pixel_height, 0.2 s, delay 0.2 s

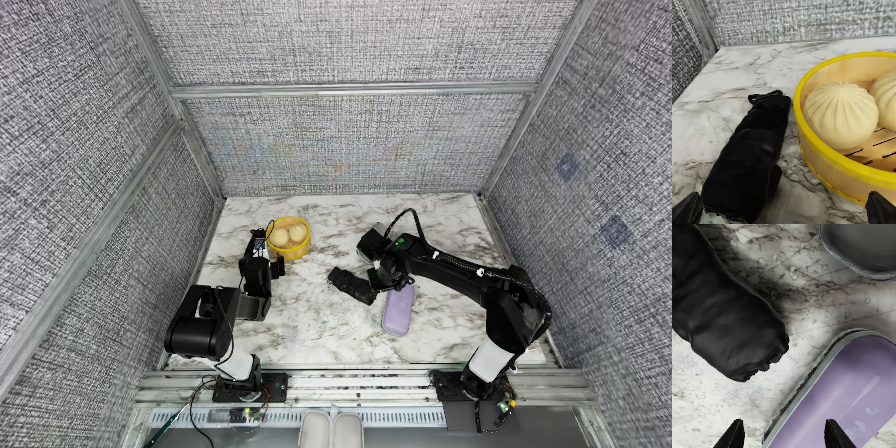R 124 780 396, -4 99 15, 97 1 23, 46. L -268 802 524, -20 35 91, 98 14 17, 92. Camera 885, -2 77 64, 100 2 0

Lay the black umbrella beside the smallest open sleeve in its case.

R373280118504457503519 L263257084
